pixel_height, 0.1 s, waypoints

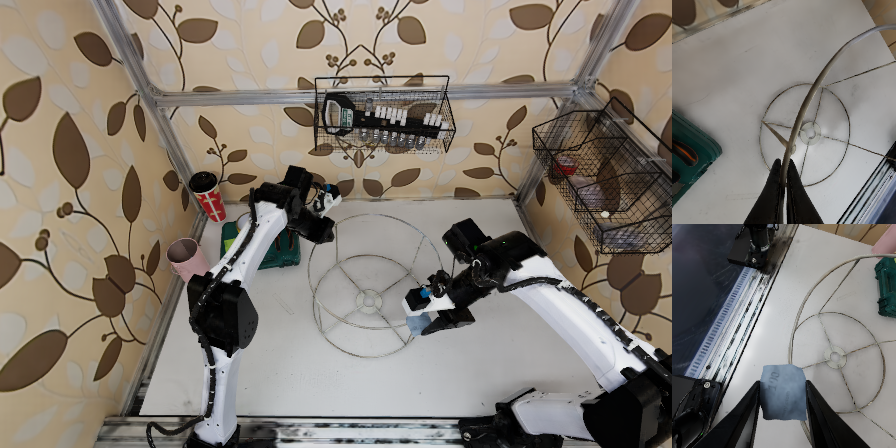R 148 658 305, -61 78 -15, -31 -5 95, 43. L -47 682 552, 48 85 23, 74 -25 -62, 4. Camera 879, -3 75 66, 100 4 0

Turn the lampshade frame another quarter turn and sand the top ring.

R421317220503501499457 L330238195499501500496
